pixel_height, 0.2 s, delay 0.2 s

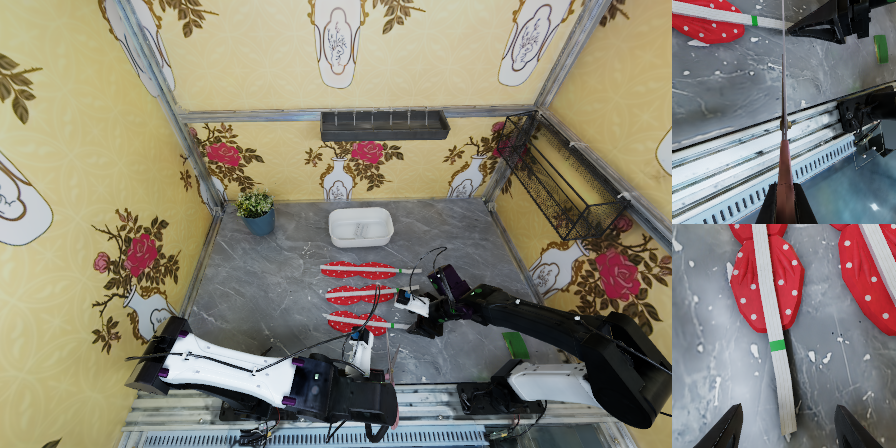R 207 797 319, -51 85 11, 29 5 96, 60. L 79 690 143, 52 78 34, 85 -48 -20, 9. Camera 851, -1 75 66, 100 2 0

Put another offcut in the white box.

R411326018505493495498 L375382153519485515491
